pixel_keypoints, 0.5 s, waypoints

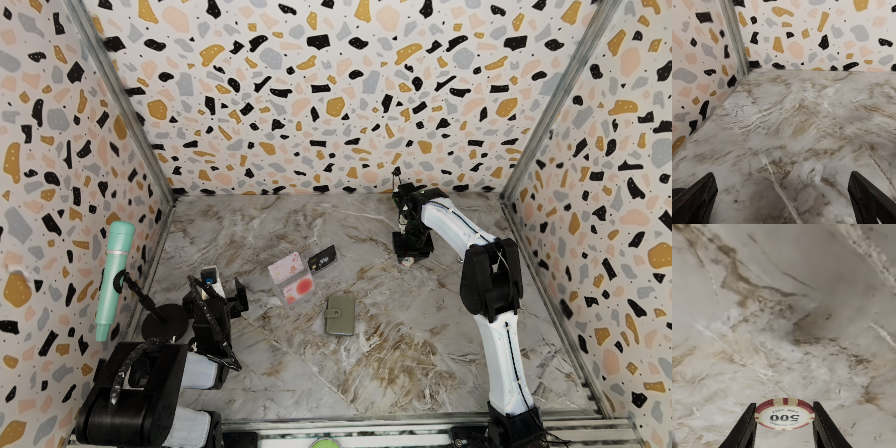R 202 99 1009, -1 63 78, 100 -3 4, 39. L -297 155 887, -28 -54 79, 96 -15 23, 92. Camera 893, 2 -65 -76

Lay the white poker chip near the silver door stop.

R591503561573538559589536561 L382647500
